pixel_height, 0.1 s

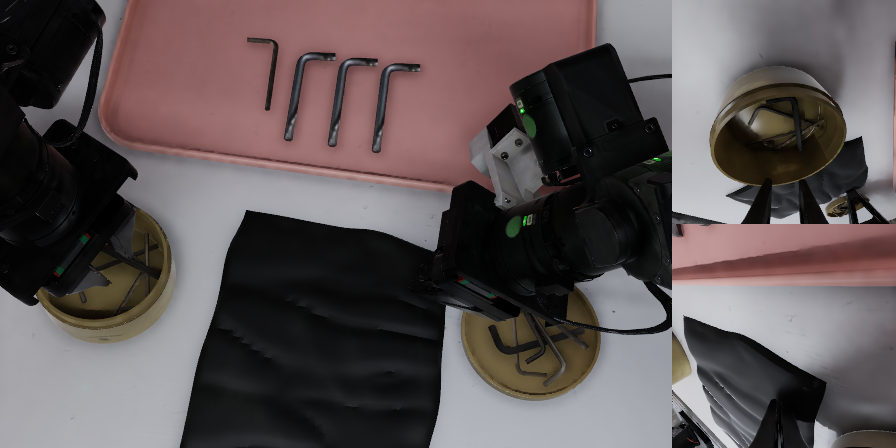R 85 683 287, -58 81 9, 80 58 -16, 0. L -138 634 281, 26 96 4, 58 -19 79, 17. Camera 701, 2 90 44, 100 -3 0

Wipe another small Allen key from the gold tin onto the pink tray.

R433285014499501497500 L112255074500493494501
